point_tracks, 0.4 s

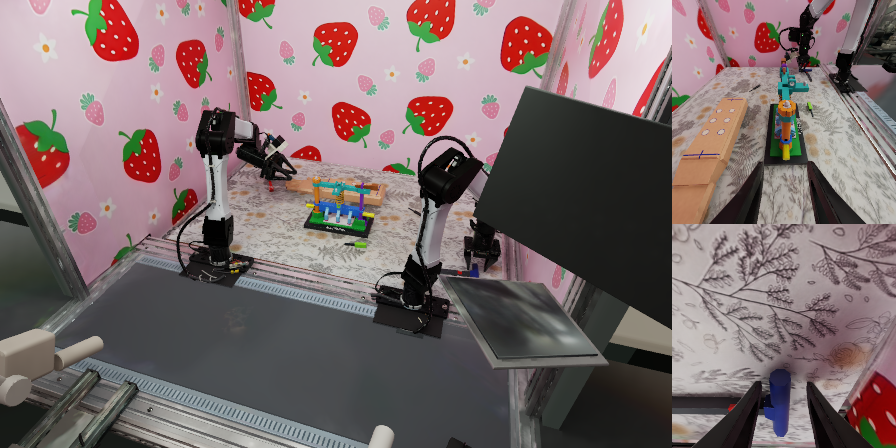R 435 130 1295, 2 82 57, 98 11 -18, 48. L -158 -172 1453, 90 43 -4, -30 55 -78, 44. Camera 872, 0 -82 -58
0: (484.0, 234.9, 1.226)
1: (465.5, 264.8, 1.301)
2: (488.4, 267.6, 1.288)
10: (259.5, 159.4, 1.458)
11: (286.8, 178.5, 1.427)
12: (293.9, 170.1, 1.478)

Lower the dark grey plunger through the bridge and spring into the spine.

0: (482.7, 236.9, 1.227)
1: (464.2, 266.9, 1.302)
2: (487.2, 269.7, 1.289)
10: (259.5, 159.4, 1.458)
11: (286.7, 178.5, 1.427)
12: (293.9, 170.1, 1.478)
